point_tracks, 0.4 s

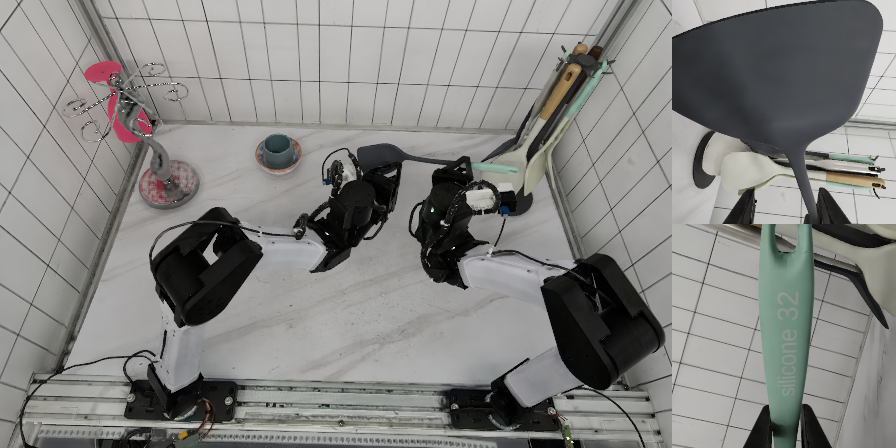R 253 -116 801, 47 -74 48, 24 63 74, 13. L 122 -103 835, 55 -65 53, 2 -62 -79, 34. Camera 850, 2 -54 -84
0: (443.8, 209.1, 0.743)
1: (464.9, 158.6, 0.788)
2: (464.9, 171.2, 0.813)
10: (365.5, 210.7, 0.772)
11: (397.2, 163.8, 0.813)
12: (393.7, 182.8, 0.856)

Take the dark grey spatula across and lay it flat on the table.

0: (431.4, 208.9, 0.748)
1: (456.6, 162.8, 0.797)
2: (455.4, 170.0, 0.813)
10: (367.2, 208.5, 0.769)
11: (396.9, 159.0, 0.807)
12: (395.0, 177.9, 0.850)
